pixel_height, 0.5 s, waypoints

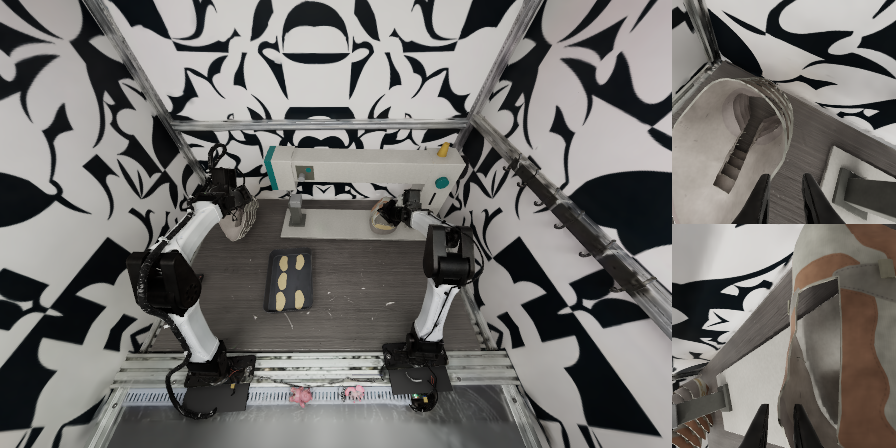R 208 694 625, -44 63 65, 61 74 -30, 16. L -373 578 595, -19 64 74, 89 -21 41, 22. Camera 802, 0 78 62, 100 -1 0

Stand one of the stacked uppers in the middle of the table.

R387211130502520484500 L245197183498499502497
